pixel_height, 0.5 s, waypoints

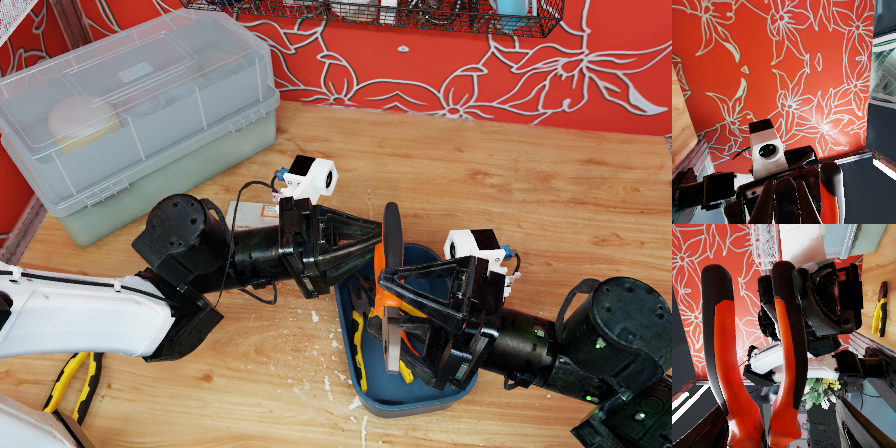R 51 431 252, -95 -6 29, -8 100 -4, 72. L 48 436 332, 97 -22 3, -22 -97 -9, 15. Camera 724, 1 78 63, 100 -1 0

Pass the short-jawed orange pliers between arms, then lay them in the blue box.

R387295304504501502499 L379237289500500500485
